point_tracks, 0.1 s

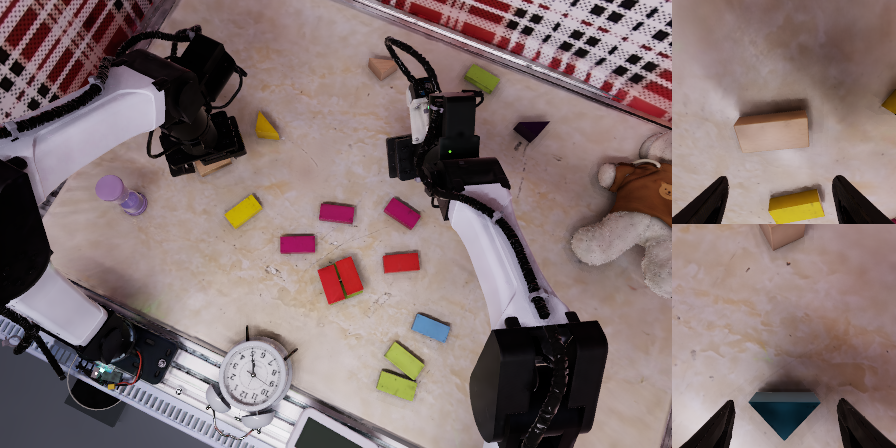R 134 -135 764, -12 -34 93, 98 -18 6, 73. L -211 -110 753, -2 23 97, 94 -33 10, 74. Camera 766, 1 -23 -97
0: (436.8, 160.1, 0.652)
1: (387.3, 150.8, 0.761)
2: (439.5, 141.5, 0.767)
10: (192.4, 128.6, 0.636)
11: (239.4, 150.9, 0.758)
12: (186.2, 168.1, 0.748)

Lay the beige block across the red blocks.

0: (436.7, 160.2, 0.652)
1: (387.2, 150.8, 0.761)
2: (439.6, 141.5, 0.767)
10: (188.5, 123.1, 0.639)
11: (235.5, 144.6, 0.761)
12: (184.4, 165.6, 0.751)
